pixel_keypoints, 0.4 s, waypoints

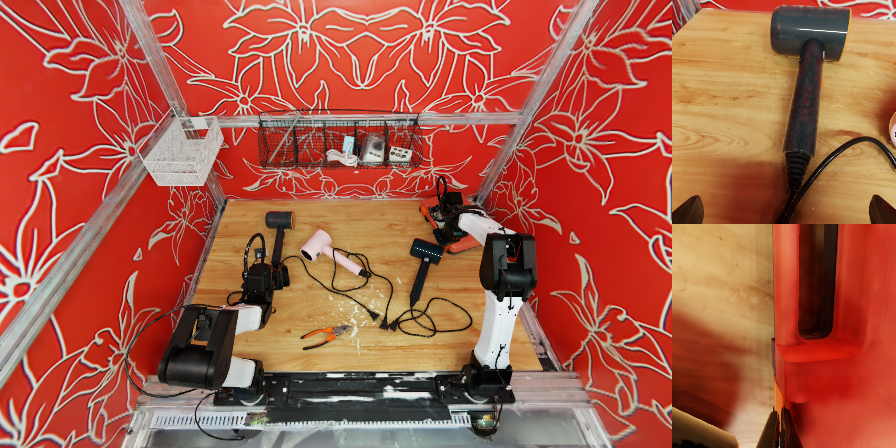R 417 63 1023, 21 37 90, 92 -37 -6, 0. L -230 154 927, -12 -34 93, 99 -12 9, 96. Camera 877, -1 -65 -76

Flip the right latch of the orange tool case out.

R613510503603530502608527503
